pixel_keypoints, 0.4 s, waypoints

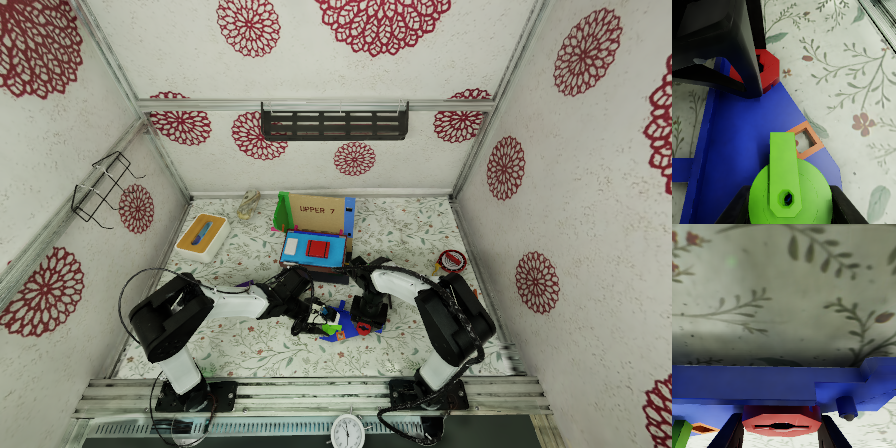R 85 306 850, -11 79 60, 96 24 -14, 42. L -26 304 844, 72 55 43, -29 79 -54, 43. Camera 879, 0 -64 -77

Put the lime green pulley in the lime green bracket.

R536617511527653506534656512 L461625500493654512494644484
